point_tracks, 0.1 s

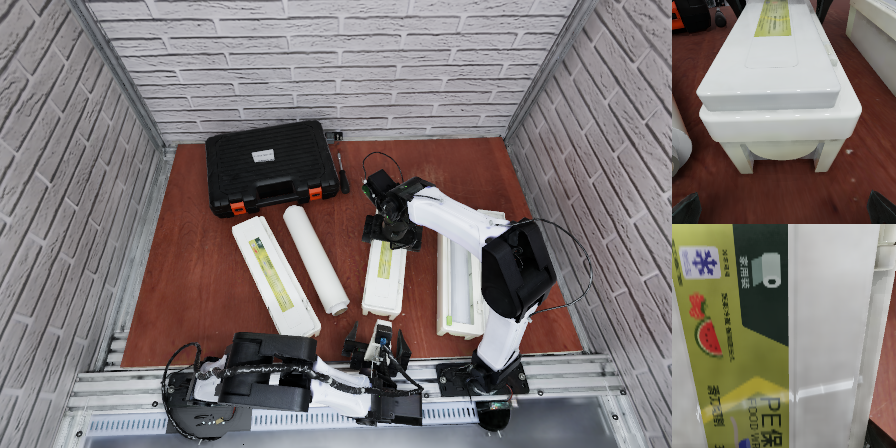R 139 48 910, 1 40 92, 98 18 -9, 96. L 98 253 825, 17 -61 78, 98 18 -7, 97. Camera 878, 1 -51 -86
0: (395.9, 223.9, 0.800)
1: (367.2, 238.4, 0.916)
2: (411.7, 246.6, 0.905)
10: (373.5, 380.1, 0.732)
11: (402.5, 336.4, 0.820)
12: (353.4, 326.6, 0.829)

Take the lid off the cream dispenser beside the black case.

0: (396.3, 225.2, 0.798)
1: (366.9, 243.1, 0.909)
2: (412.3, 250.2, 0.899)
10: (373.5, 380.2, 0.732)
11: (402.6, 336.4, 0.820)
12: (353.4, 326.6, 0.829)
